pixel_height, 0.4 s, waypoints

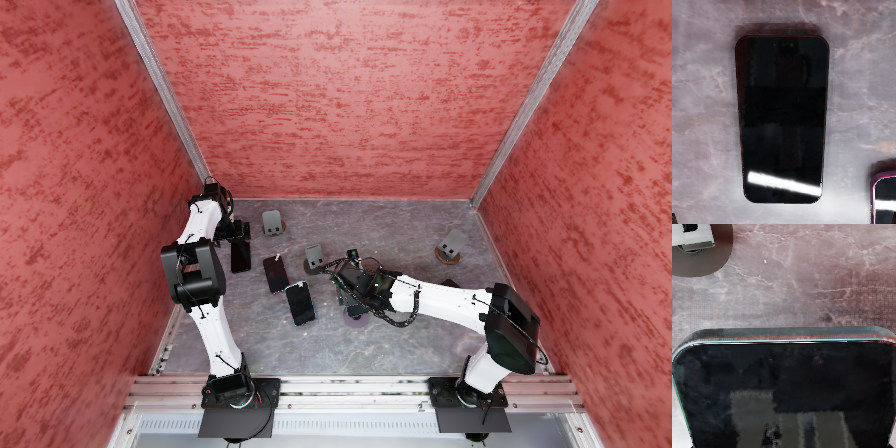R 61 760 380, -12 83 54, 97 -1 23, 71. L -350 766 553, -4 98 19, 97 0 23, 94. Camera 877, 1 77 64, 100 -1 0

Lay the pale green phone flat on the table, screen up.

R353283127500500500487 L233242111500500500501
